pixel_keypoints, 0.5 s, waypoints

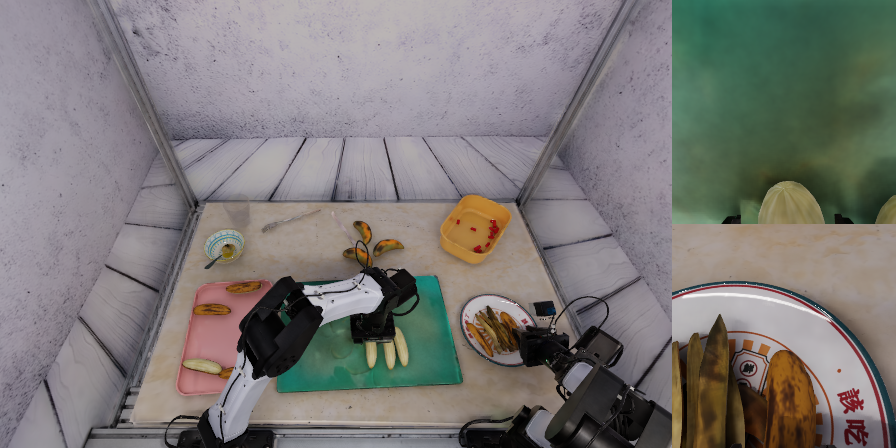R 464 267 871, -12 -20 97, 99 -12 10, 30. L 85 292 889, -1 67 74, 100 -2 3, 37. Camera 888, -1 -66 -75

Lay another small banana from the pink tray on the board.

R686662469640629464654632475 L492627427506657443480670427
